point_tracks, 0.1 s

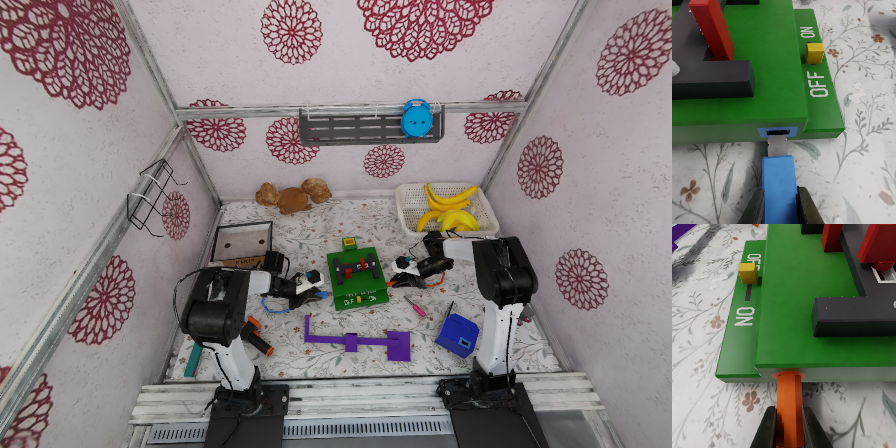R 202 199 941, -80 48 36, -15 -74 65, 15. L -62 235 915, 81 30 51, 12 76 -64, 21. Camera 881, -2 -64 -77
0: (427.8, 267.5, 0.898)
1: (397.0, 287.3, 0.930)
2: (393.9, 278.1, 0.953)
10: (284.3, 288.6, 0.855)
11: (317.6, 301.1, 0.902)
12: (316.7, 289.5, 0.928)

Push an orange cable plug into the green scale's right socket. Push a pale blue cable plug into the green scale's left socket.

0: (427.3, 267.5, 0.897)
1: (397.5, 290.8, 0.920)
2: (392.1, 274.6, 0.960)
10: (284.3, 288.6, 0.854)
11: (317.4, 298.0, 0.909)
12: (316.9, 292.4, 0.922)
